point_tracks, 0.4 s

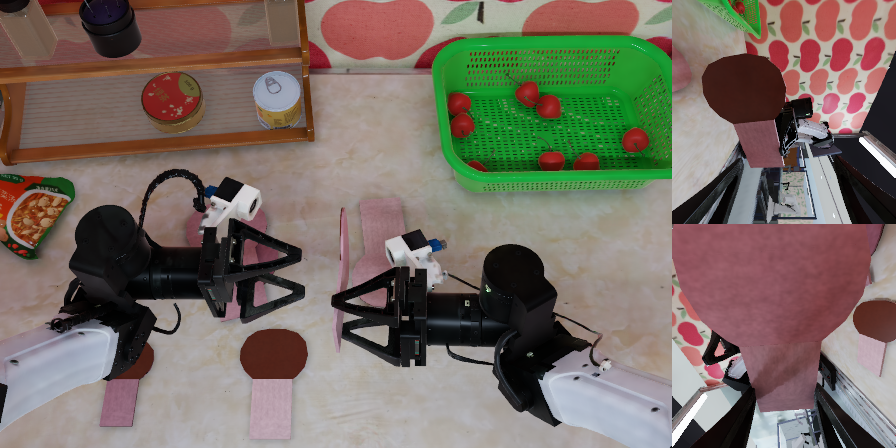R 12 102 700, -99 0 14, 11 65 75, 58. L -49 54 684, 100 1 -1, 0 -48 -88, 93. Camera 848, 0 -48 -88
0: (456.9, 319.4, 0.683)
1: (343.2, 296.7, 0.670)
2: (349.8, 335.0, 0.729)
10: (180.2, 273.0, 0.685)
11: (287.3, 250.8, 0.635)
12: (294.1, 293.9, 0.733)

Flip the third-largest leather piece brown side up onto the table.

0: (458.5, 311.6, 0.666)
1: (344.4, 300.1, 0.638)
2: (344.6, 323.7, 0.697)
10: (180.2, 273.0, 0.685)
11: (287.3, 250.6, 0.634)
12: (294.2, 294.1, 0.734)
